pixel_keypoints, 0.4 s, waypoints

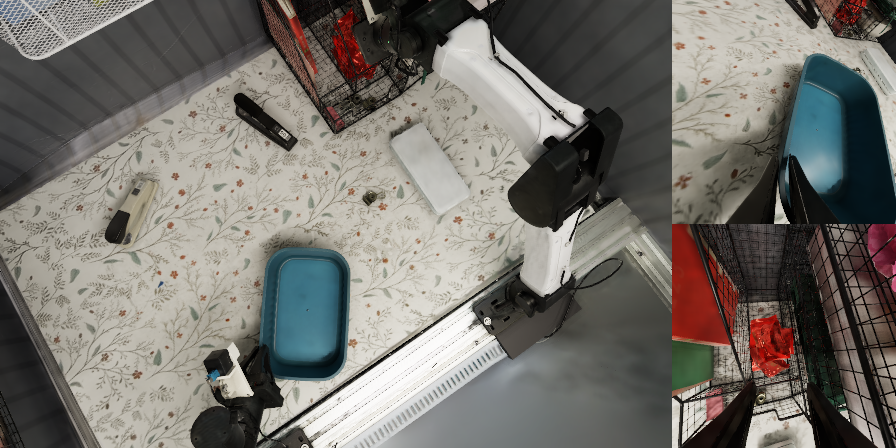R 76 -357 672, -13 -48 87, 89 -44 -11, 49. L -140 241 676, 7 -63 77, 93 -24 -28, 9. Camera 774, 0 -16 -99

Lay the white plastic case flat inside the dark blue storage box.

R558217500525228500559201500 L408794500431691501420694499
